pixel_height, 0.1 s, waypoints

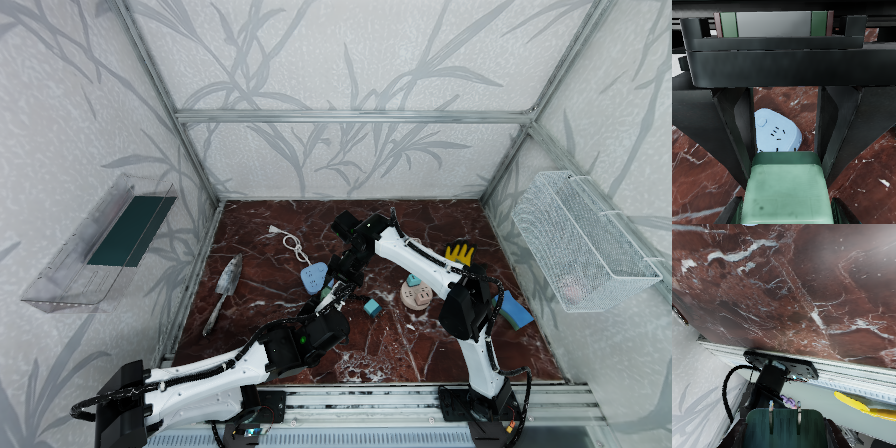R -11 707 331, -53 77 -36, 83 38 -41, 40. L -22 698 300, 17 51 84, 83 38 -40, 45. Camera 864, 1 78 63, 100 -1 0

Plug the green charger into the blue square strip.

R330291158501500500487 L326300167501500500482
